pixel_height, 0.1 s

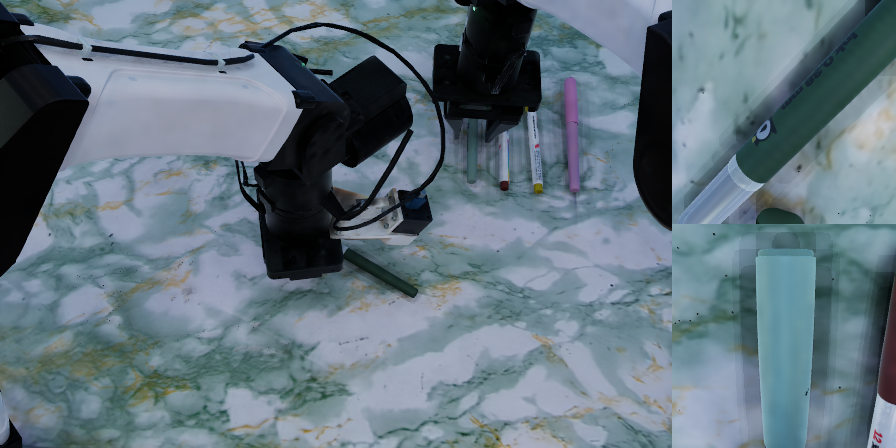R 146 689 510, 0 100 0, 100 0 -9, 29. L -31 693 355, -1 100 1, 14 1 -99, 16. Camera 707, 0 87 50, 100 0 0

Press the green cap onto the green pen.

R474128018500500500501 L301261018499500500484
